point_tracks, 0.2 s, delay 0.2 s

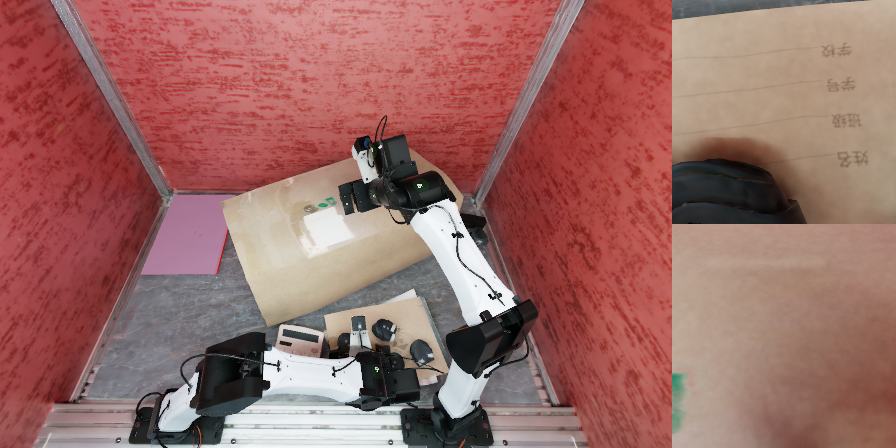R 60 -77 766, -32 -10 94, 91 -31 27, 90. L 54 312 814, -4 -9 99, 100 -7 3, 90. Camera 878, 1 -64 -77
0: (385.1, 191.8, 0.653)
1: (340.2, 198.0, 0.751)
2: (382.1, 184.7, 0.781)
10: (363.7, 376.6, 0.695)
11: (379.7, 347.9, 0.816)
12: (335.6, 351.6, 0.812)

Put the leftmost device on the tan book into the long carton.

0: (385.1, 191.9, 0.653)
1: (340.1, 198.1, 0.751)
2: (382.2, 184.7, 0.781)
10: (360.0, 373.3, 0.713)
11: (373.9, 345.9, 0.837)
12: (330.7, 349.8, 0.828)
